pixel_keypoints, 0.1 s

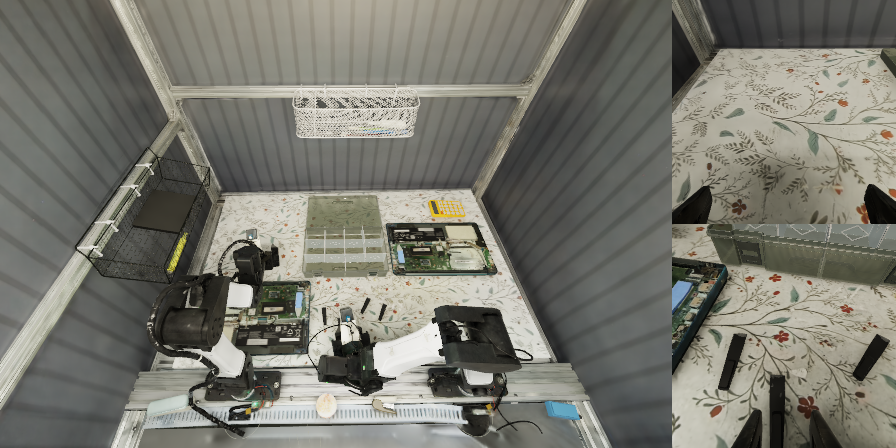R 27 307 818, -18 -29 94, 97 -19 13, 29. L -269 85 952, -16 -45 88, 99 -8 14, 94. Camera 876, -1 -63 -78

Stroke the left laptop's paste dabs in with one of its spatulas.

R519698502503655503516650500 L420567500
